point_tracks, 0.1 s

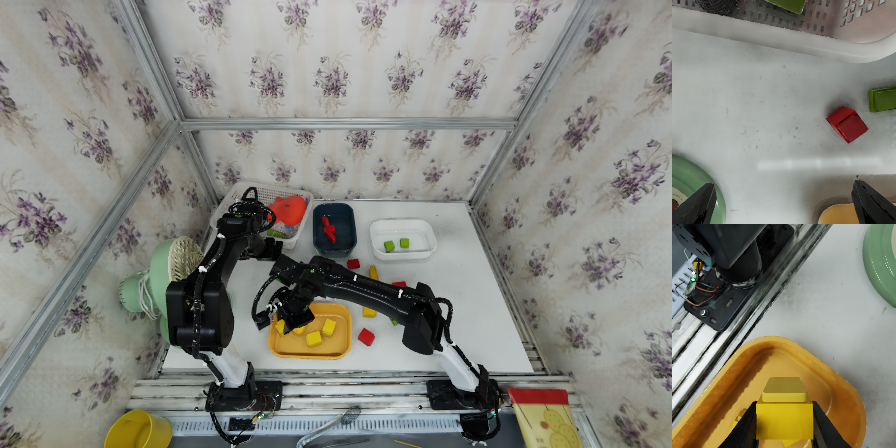R -144 280 757, -46 76 47, -58 -65 49, 31. L -236 105 886, 0 43 91, 100 4 -2, 89. Camera 889, 1 -64 -77
0: (301.1, 298.2, 0.701)
1: (288.3, 333.3, 0.744)
2: (279.3, 318.0, 0.769)
10: (253.0, 243.1, 0.777)
11: (279.9, 257.2, 0.885)
12: (246.2, 255.8, 0.887)

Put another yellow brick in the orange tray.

0: (301.9, 299.4, 0.702)
1: (288.6, 330.7, 0.753)
2: (284.9, 324.8, 0.764)
10: (253.0, 243.0, 0.777)
11: (279.9, 257.2, 0.885)
12: (246.2, 255.8, 0.887)
